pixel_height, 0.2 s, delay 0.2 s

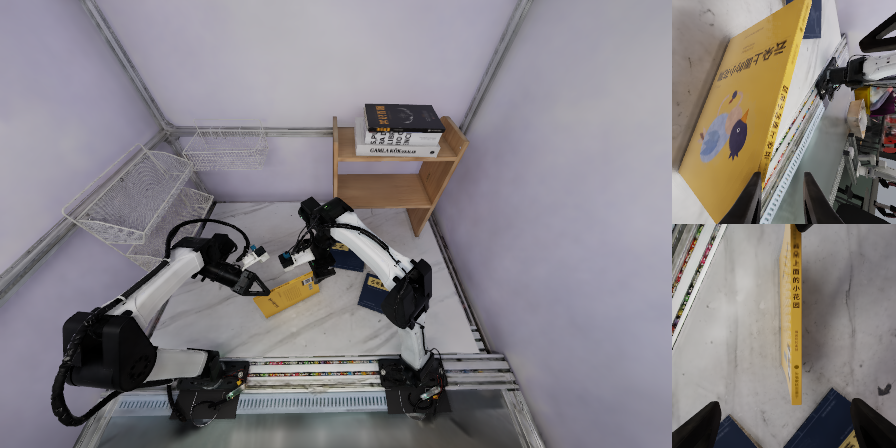R -73 598 310, -34 93 -17, -46 0 89, 90. L -213 628 248, 79 59 -18, 49 -78 -40, 25. Camera 795, 1 77 63, 100 -1 0

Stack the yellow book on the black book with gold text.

R310269189496501499501 L264291167500500500501
